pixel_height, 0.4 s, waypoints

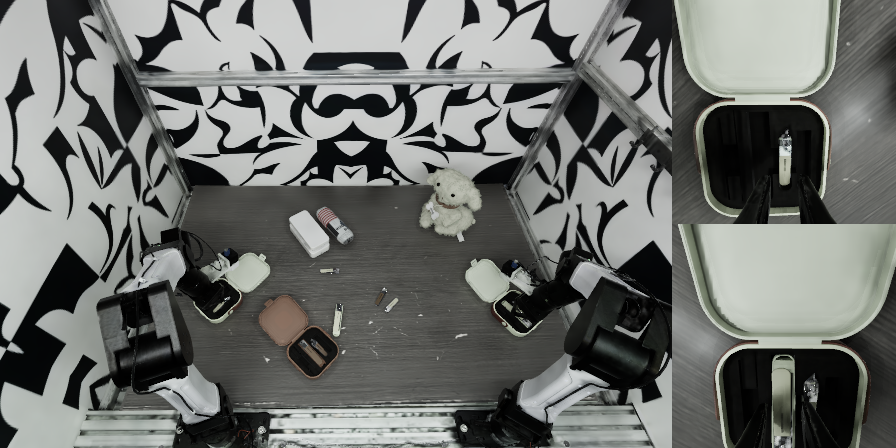R 490 851 397, -17 97 17, 82 4 57, 24. L -308 831 419, 18 97 16, 78 -4 -63, 18. Camera 885, 1 78 63, 100 -1 0

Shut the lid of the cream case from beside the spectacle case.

R508294074490500491499 L217297054500500500499
